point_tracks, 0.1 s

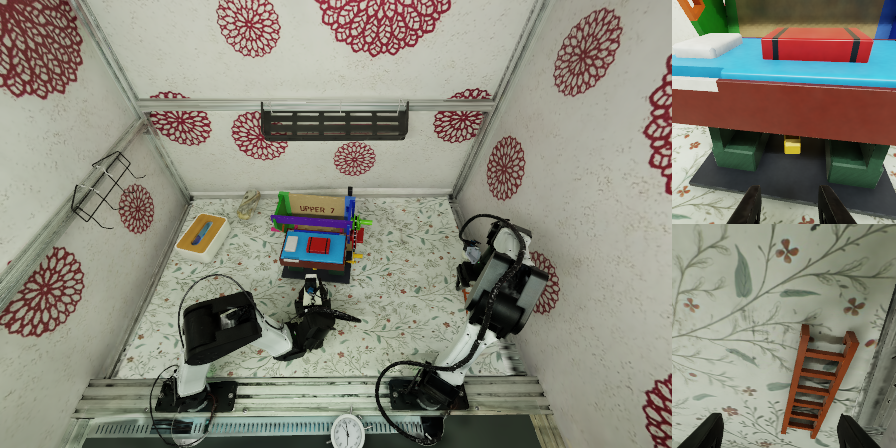R 416 196 877, -8 68 72, 100 7 5, 65. L -69 183 872, -4 -68 73, 100 -3 2, 33. Camera 879, 0 -64 -77
0: (488.4, 264.9, 0.790)
1: (456.6, 286.4, 0.875)
2: (483.4, 288.1, 0.879)
10: (313.0, 319.3, 0.785)
11: (322.4, 282.8, 0.873)
12: (305.0, 283.5, 0.872)

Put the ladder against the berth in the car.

0: (489.9, 266.7, 0.797)
1: (460.0, 291.6, 0.874)
2: (488.2, 294.5, 0.872)
10: (313.0, 319.3, 0.785)
11: (322.3, 282.9, 0.873)
12: (305.0, 283.6, 0.872)
